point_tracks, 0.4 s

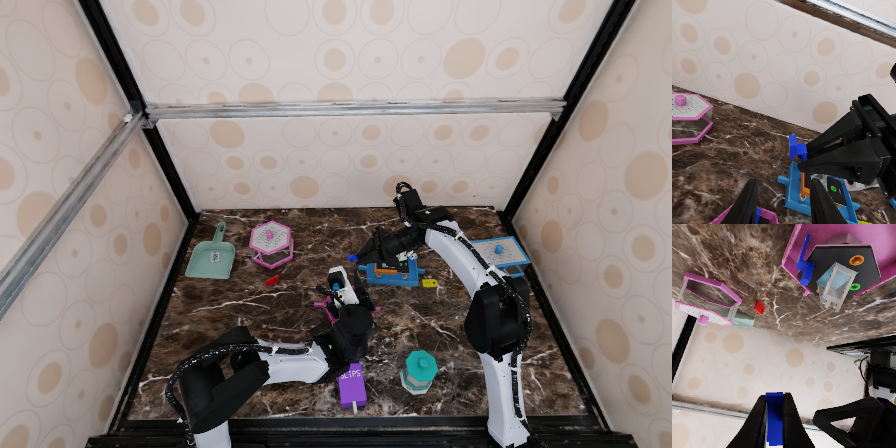R 66 93 895, -79 43 44, 20 86 -47, 11. L 31 129 832, -4 -71 70, 94 -26 -21, 35. Camera 907, -1 -67 -74
0: (400.7, 240.7, 0.842)
1: (359.6, 253.8, 0.902)
2: (362.4, 264.6, 0.887)
10: (352.4, 321.5, 0.748)
11: (359.4, 274.1, 0.826)
12: (338.0, 279.3, 0.838)

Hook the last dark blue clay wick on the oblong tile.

0: (400.6, 240.5, 0.842)
1: (359.5, 254.5, 0.899)
2: (361.7, 263.0, 0.888)
10: (361.0, 321.4, 0.751)
11: (363.8, 272.5, 0.825)
12: (342.9, 279.4, 0.837)
